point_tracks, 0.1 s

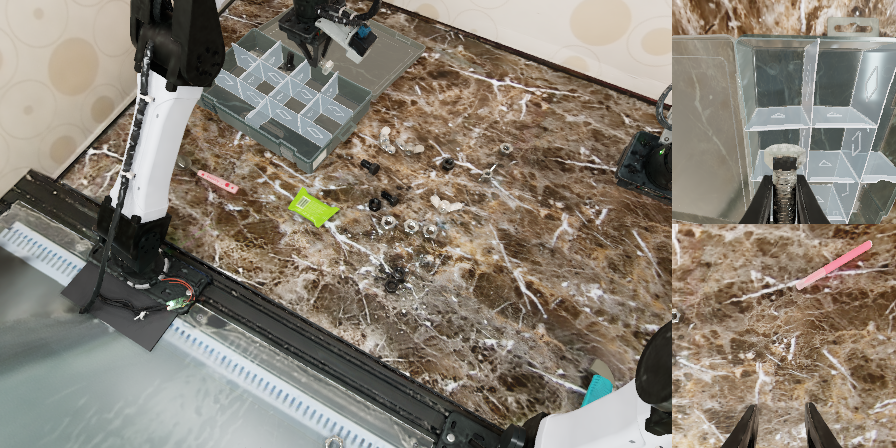R 428 -61 646, 20 9 98, 88 42 -22, 32. L -34 -296 802, 4 49 87, -58 72 -37, 15. Camera 696, 0 -45 -89
0: (684.9, 162.3, 0.529)
1: (620.0, 173.9, 0.651)
2: (657.5, 188.4, 0.640)
10: (310.2, -7.6, 0.698)
11: (310.6, 61.7, 0.796)
12: (322.5, 49.9, 0.809)

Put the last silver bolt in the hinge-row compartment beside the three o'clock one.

0: (684.9, 162.4, 0.529)
1: (620.3, 174.0, 0.651)
2: (657.1, 188.2, 0.640)
10: (307.6, -9.7, 0.709)
11: (306.3, 55.9, 0.811)
12: (316.0, 46.3, 0.821)
